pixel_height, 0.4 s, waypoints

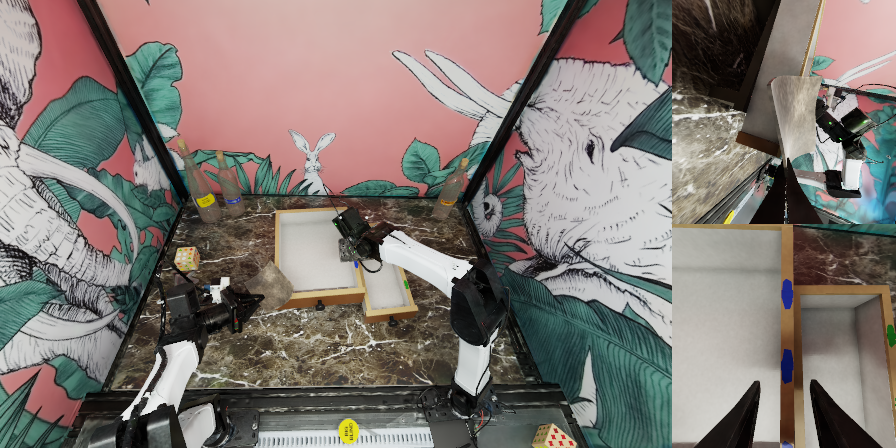R 87 741 517, -6 86 51, 99 0 12, 50. L -168 725 344, 76 28 58, 13 -95 30, 0. Camera 869, 4 77 64, 100 -5 0

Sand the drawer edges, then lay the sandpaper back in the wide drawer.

R354239192498496507501 L259287192507506507500
